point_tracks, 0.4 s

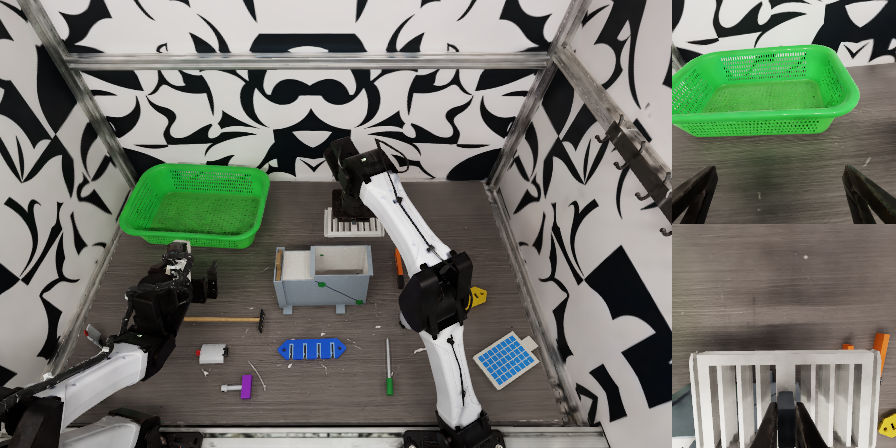R 43 -19 895, 2 30 95, 100 -1 -1, 11. L -327 92 867, 0 -56 83, 99 9 7, 90. Camera 884, 1 -62 -79
0: (355.8, 197.6, 0.781)
1: (347.5, 216.2, 0.896)
2: (360.5, 216.0, 0.895)
10: (175.1, 302.3, 0.767)
11: (217.8, 266.1, 0.871)
12: (169.0, 262.0, 0.863)

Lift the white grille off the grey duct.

0: (356.6, 200.0, 0.853)
1: (350.5, 217.4, 0.967)
2: (358.4, 217.2, 0.967)
10: (175.1, 302.2, 0.767)
11: (217.7, 266.0, 0.871)
12: (168.9, 262.0, 0.863)
